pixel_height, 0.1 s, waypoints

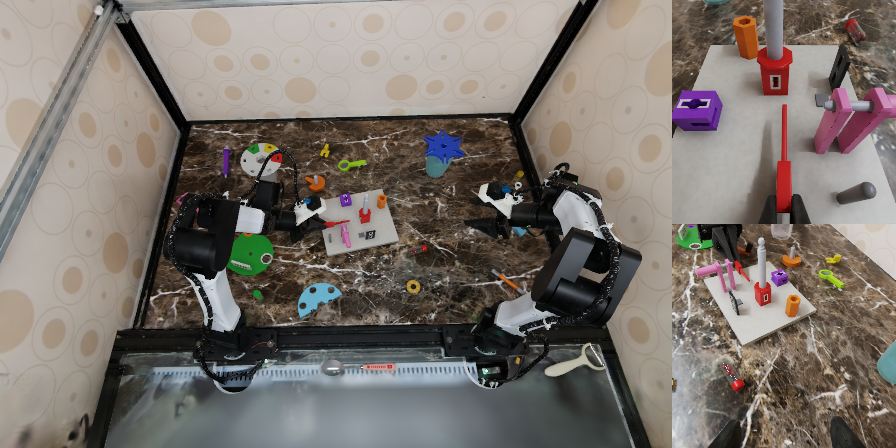R 321 759 434, -78 50 37, 36 -11 93, 57. L -57 883 468, 85 50 15, 18 -1 -98, 8. Camera 923, -2 88 47, 100 2 0

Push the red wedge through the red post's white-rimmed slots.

R474213176498497514501 L325224032499496500492
